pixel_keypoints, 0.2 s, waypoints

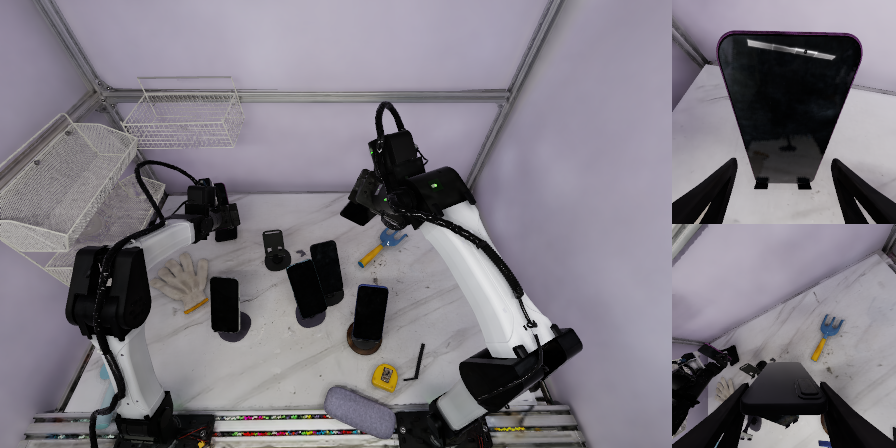R 83 -58 639, -14 -9 99, 89 43 16, 71. L -372 -26 923, -17 -13 98, 98 -16 15, 92. Camera 795, 1 -64 -77

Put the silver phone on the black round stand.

R555460500522449502552472498 L375496507403485506365493506
